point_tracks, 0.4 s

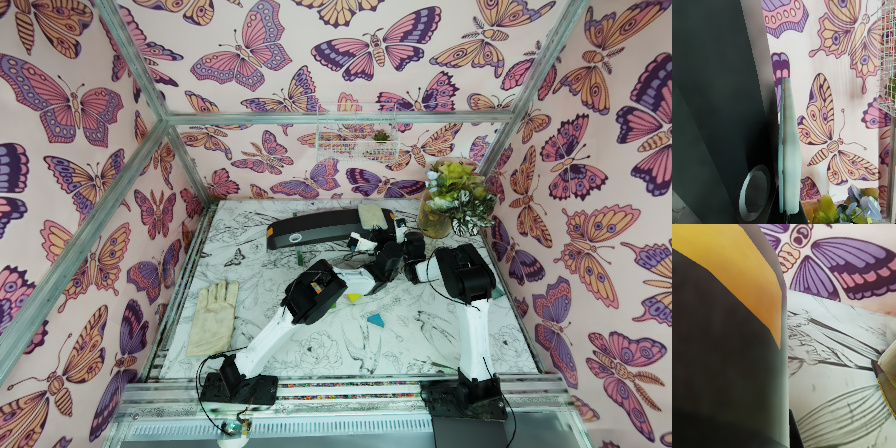R 244 39 1096, -10 -51 86, 97 -24 -4, 4. L 140 11 969, -12 -76 64, 19 -65 -73, 3. Camera 898, 1 -63 -77
0: (407.2, 251.8, 0.993)
1: (394.7, 234.6, 1.097)
2: (400.6, 233.1, 1.096)
10: (383.8, 255.5, 0.892)
11: (376.9, 224.9, 0.961)
12: (375.0, 229.1, 0.978)

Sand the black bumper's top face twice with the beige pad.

0: (407.2, 251.8, 0.993)
1: (395.1, 234.5, 1.097)
2: (400.1, 233.2, 1.096)
10: (377.4, 260.0, 0.911)
11: (370.4, 230.5, 0.983)
12: (368.8, 234.1, 0.997)
